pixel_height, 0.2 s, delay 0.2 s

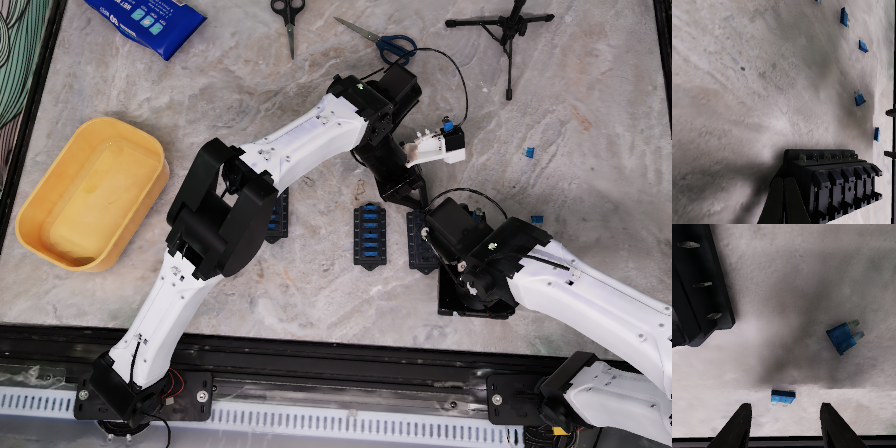R 169 817 139, 1 100 -4, 100 -1 -8, 46. L 113 826 300, 56 72 -41, 12 -56 -82, 0. Camera 845, -3 95 31, 100 3 0

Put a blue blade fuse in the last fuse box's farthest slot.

R464298026474519505490 L412209000500499508500
